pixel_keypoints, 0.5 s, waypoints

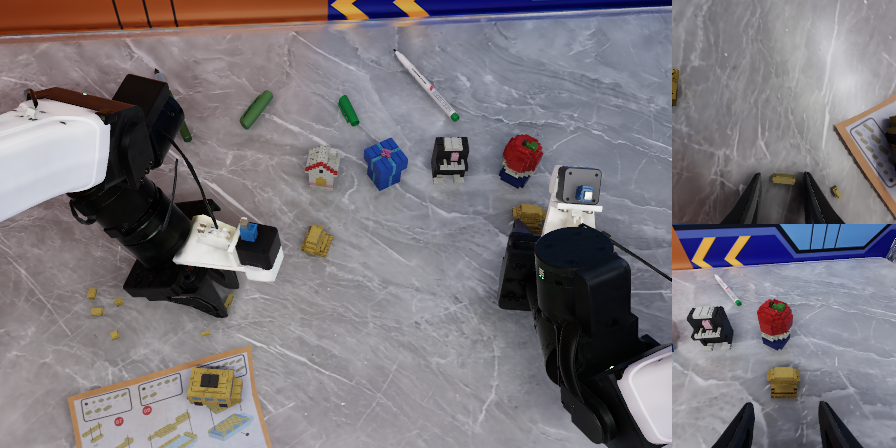R 209 10 774, 6 -53 84, 100 7 -3, 46. L -116 71 769, 46 61 65, -28 79 -54, 31. Camera 703, 2 -54 -84

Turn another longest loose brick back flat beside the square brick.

R728624500671511500740519500 L301506523381645498402576501
